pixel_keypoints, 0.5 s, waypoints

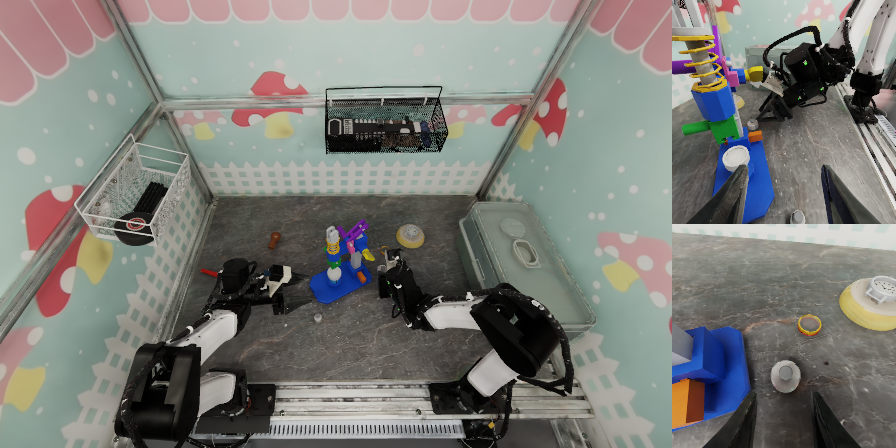R 165 159 936, -16 -30 94, 98 -15 12, 40. L -82 175 776, 98 -7 19, 18 76 -62, 56. Camera 883, 0 -63 -78

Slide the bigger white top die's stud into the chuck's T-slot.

R561595528537569524557564525 L424604500472616500468578500
